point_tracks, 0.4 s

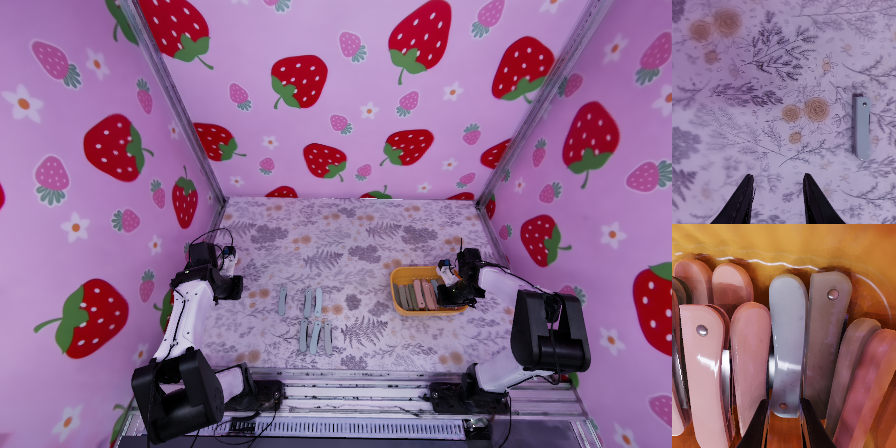R 357 258 908, -13 51 85, 99 -3 17, 21. L -310 200 829, 2 31 95, 100 1 -2, 34. Camera 895, 0 -63 -78
0: (461.9, 290.6, 0.806)
1: (437.5, 301.8, 0.905)
2: (448.7, 300.9, 0.911)
10: (217.1, 286.0, 0.715)
11: (242.9, 289.7, 0.829)
12: (225.4, 289.5, 0.830)

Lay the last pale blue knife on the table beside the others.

0: (461.6, 292.2, 0.808)
1: (435.9, 303.2, 0.906)
2: (449.6, 301.9, 0.915)
10: (217.2, 285.9, 0.715)
11: (243.0, 289.7, 0.829)
12: (225.5, 289.5, 0.830)
